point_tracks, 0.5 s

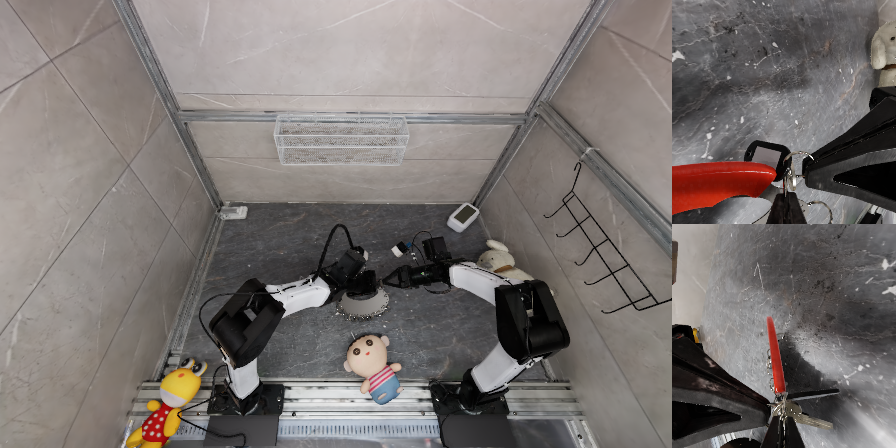R 165 187 882, -85 26 45, 51 25 82, 3. L 127 197 874, 69 21 69, 72 -30 -62, 2. Camera 905, 1 -63 -78
0: (423.7, 274.9, 0.827)
1: (385.5, 281.3, 0.872)
2: (388.0, 281.8, 0.891)
10: (351.3, 283.0, 0.791)
11: (378.4, 284.6, 0.867)
12: (372.9, 285.7, 0.881)

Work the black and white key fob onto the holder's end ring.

0: (423.9, 275.2, 0.828)
1: (386.0, 281.6, 0.875)
2: (388.2, 282.2, 0.891)
10: (352.3, 281.2, 0.786)
11: (379.6, 282.6, 0.862)
12: (374.5, 283.6, 0.875)
